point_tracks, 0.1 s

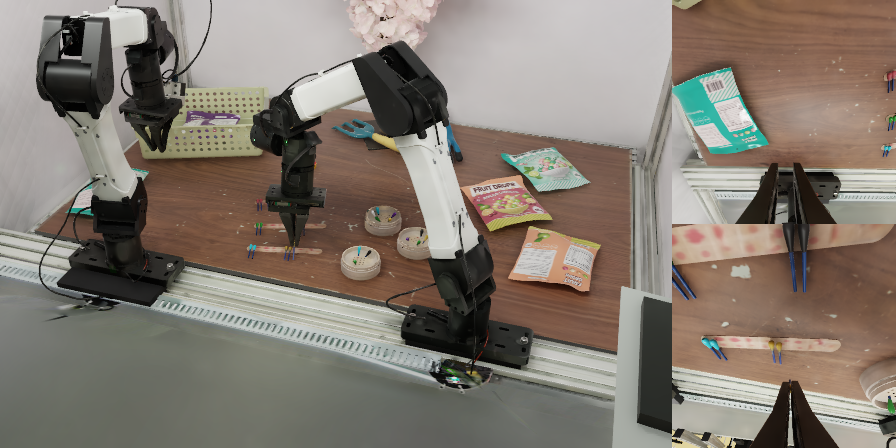R -75 25 1366, -6 92 39, 100 8 -4, 5. L -345 -154 1462, 2 81 59, 95 17 -26, 15. Camera 828, 0 -83 -56
0: (297.4, 175.4, 1.319)
1: (288.0, 237.5, 1.366)
2: (301.5, 238.7, 1.365)
10: (147.4, 88.0, 1.391)
11: (165.5, 145.9, 1.458)
12: (149.6, 143.3, 1.467)

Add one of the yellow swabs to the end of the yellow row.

0: (298.5, 175.1, 1.320)
1: (290.4, 237.4, 1.367)
2: (302.3, 238.3, 1.366)
10: (147.5, 87.9, 1.391)
11: (165.9, 145.9, 1.458)
12: (149.4, 143.2, 1.467)
